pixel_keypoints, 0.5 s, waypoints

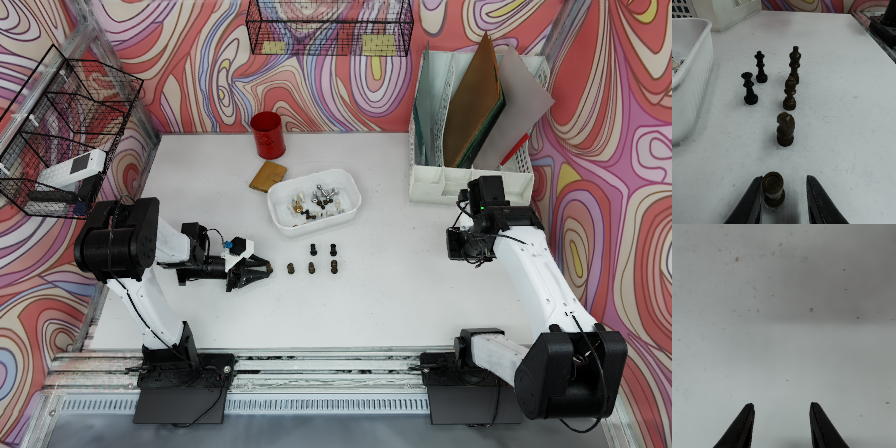R 278 58 851, 1 25 97, 100 -1 -1, 37. L -179 112 947, 94 8 32, 14 80 -59, 31. Camera 879, -1 -56 -83

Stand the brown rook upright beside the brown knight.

R643522500609539500637539500 L342544395397567440389545453
